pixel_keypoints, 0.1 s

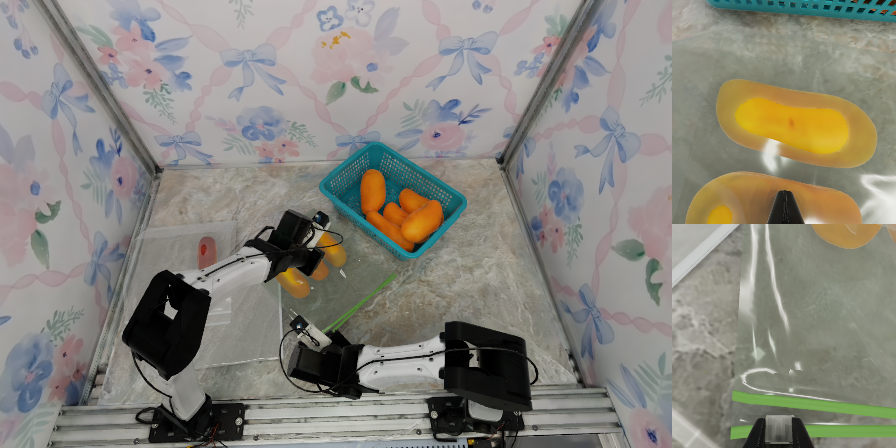R -32 287 882, -23 -4 97, 72 -68 14, 15. L -58 77 970, 36 5 93, 79 52 -33, 0. Camera 918, -1 -55 -84

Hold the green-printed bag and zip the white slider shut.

R498708499483684499491671499 L456555512478561511471552514
